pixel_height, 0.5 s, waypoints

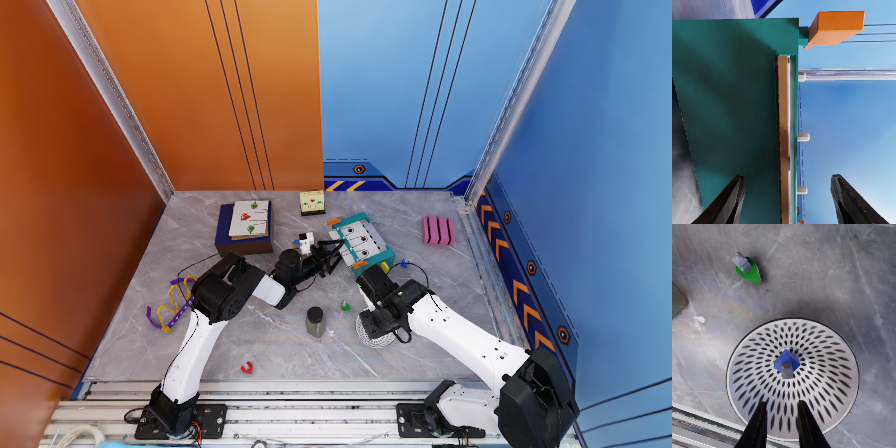R 105 786 335, -10 97 24, 92 -1 40, 21. L 12 803 585, 82 0 57, 1 -100 -1, 61. Camera 879, 0 76 65, 100 0 0

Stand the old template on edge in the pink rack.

R377324093500500500501 L339249074499498501499
